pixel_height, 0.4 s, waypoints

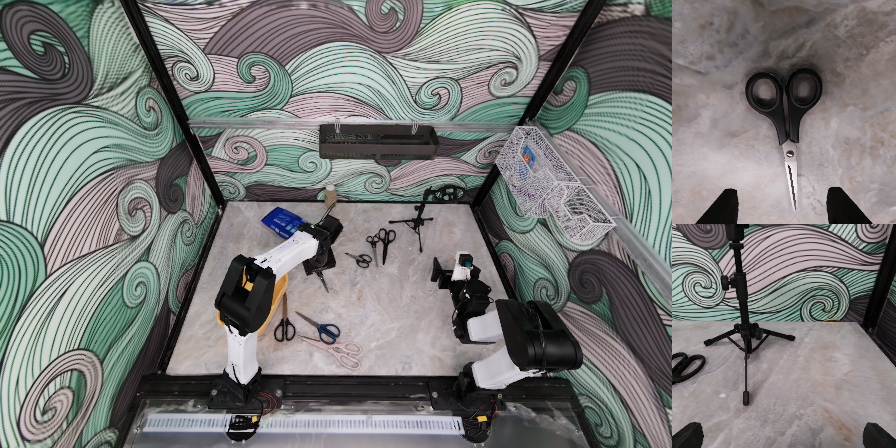R 386 768 485, 6 12 99, 100 -4 -6, 89. L -53 811 487, -5 97 24, 94 -3 33, 48. Camera 893, 1 77 64, 100 -1 0

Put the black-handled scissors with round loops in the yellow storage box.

R451261125500500500501 L320267072500492504501
